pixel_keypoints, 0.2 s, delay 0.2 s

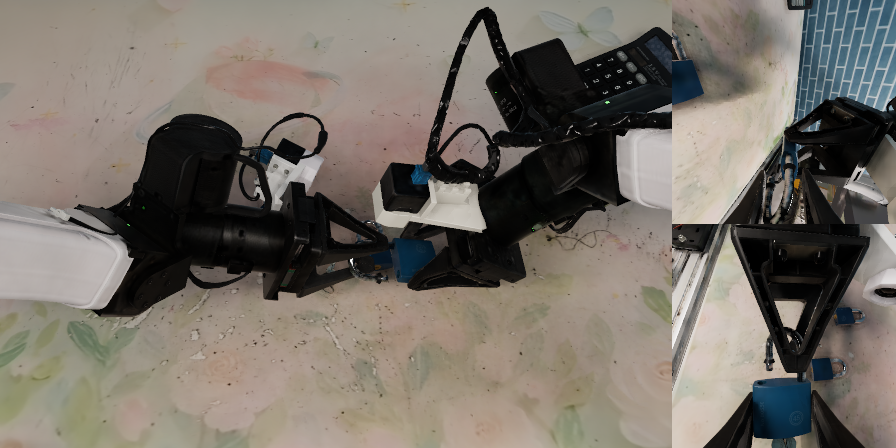R 78 32 698, -67 43 61, -9 -85 51, 45. L 29 27 697, 94 12 32, 33 -58 -75, 31. Camera 716, -1 -56 -83

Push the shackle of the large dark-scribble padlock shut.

R686465500584565517581537484 L395538479534530476514577483
